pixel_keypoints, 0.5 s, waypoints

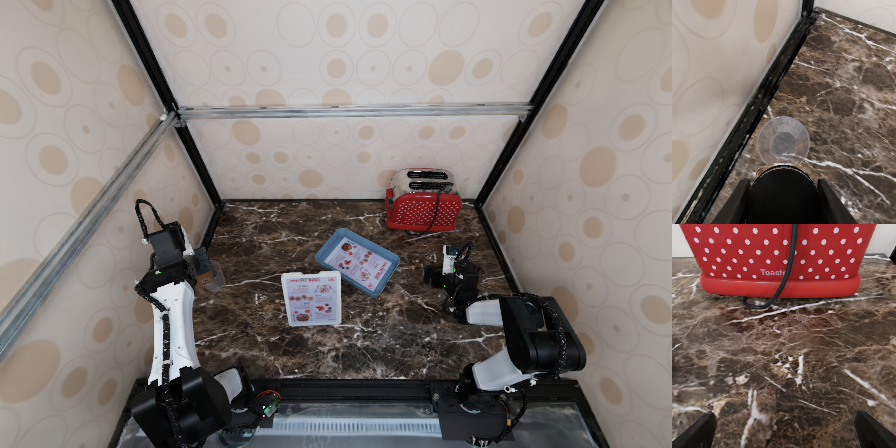R 355 143 952, 0 -37 93, 100 0 0, 93. L -399 105 780, -30 -1 95, 90 -34 28, 43. Camera 884, 0 -64 -76

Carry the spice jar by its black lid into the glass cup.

R616592500 L355558600367547578359551594
